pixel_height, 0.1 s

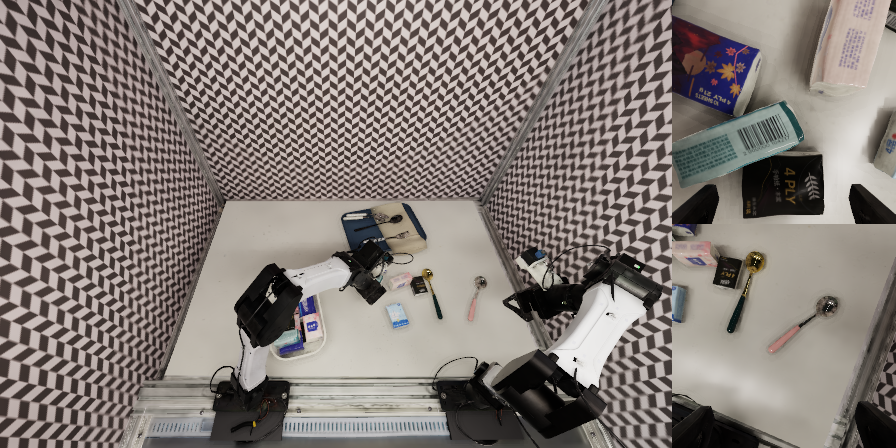R 463 652 298, -20 88 44, 92 2 38, 89. L 103 833 418, 33 91 24, 59 0 -81, 82. Camera 885, -1 77 63, 100 1 0

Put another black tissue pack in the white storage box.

R523296233500500500500 L367290022497500503501
